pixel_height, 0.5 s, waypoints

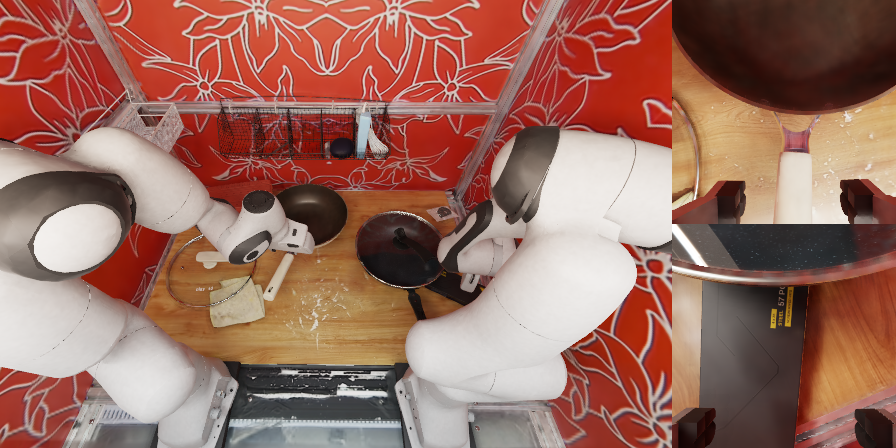R 425 795 436, 9 99 -5, 42 1 91, 78. L -161 734 478, 4 98 18, 99 -1 -16, 54. Camera 876, 0 78 62, 100 0 0

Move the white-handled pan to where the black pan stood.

R467272076500499500500 L287251133498508501502
